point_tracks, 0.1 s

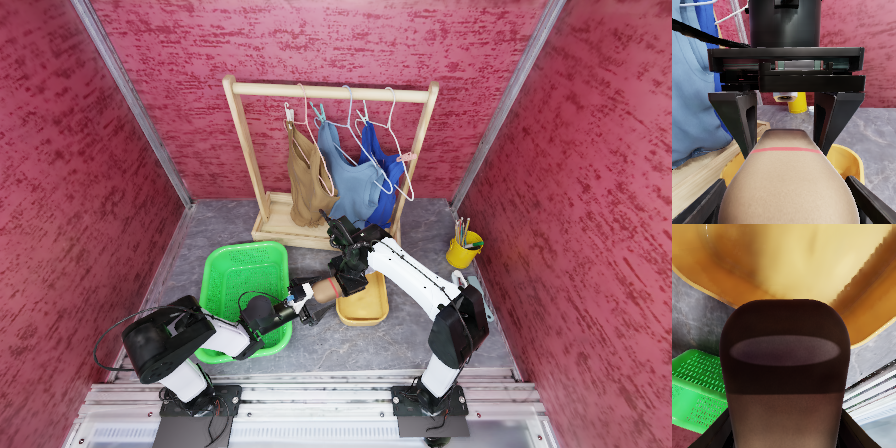R 13 176 809, -27 59 76, 47 77 -43, 63. L -34 191 787, 88 -38 29, 48 77 -42, 85. Camera 899, 3 -64 -77
0: (353.8, 265.0, 0.718)
1: (333.7, 272.9, 0.827)
2: (347.3, 297.6, 0.791)
10: (284.2, 312.3, 0.752)
11: (332.7, 308.9, 0.765)
12: (315.6, 276.2, 0.809)

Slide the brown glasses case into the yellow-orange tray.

0: (356.9, 263.6, 0.721)
1: (337.3, 273.0, 0.827)
2: (349.4, 294.7, 0.796)
10: (277.3, 315.7, 0.742)
11: (326.5, 312.6, 0.757)
12: (309.6, 279.3, 0.802)
